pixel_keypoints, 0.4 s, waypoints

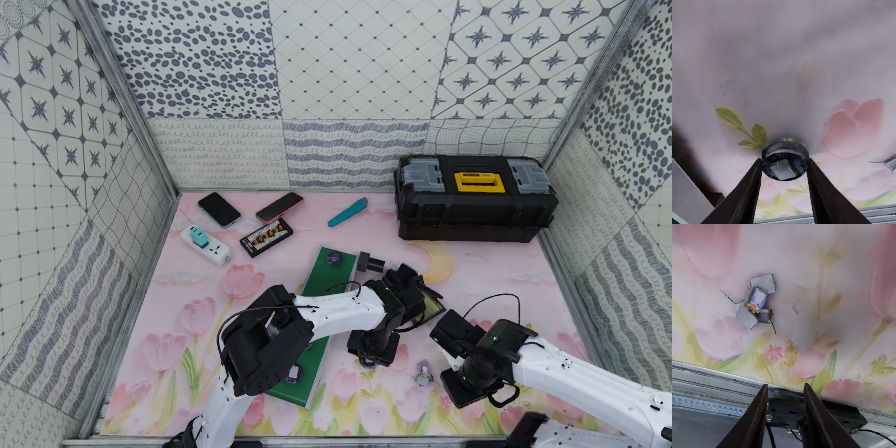R 256 347 778, 0 63 77, 94 -26 22, 34. L 78 304 872, -3 65 76, 94 28 -20, 43. Camera 887, 0 -64 -77

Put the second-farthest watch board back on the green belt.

R640723500611759500636743501 L535631455542674461520662460
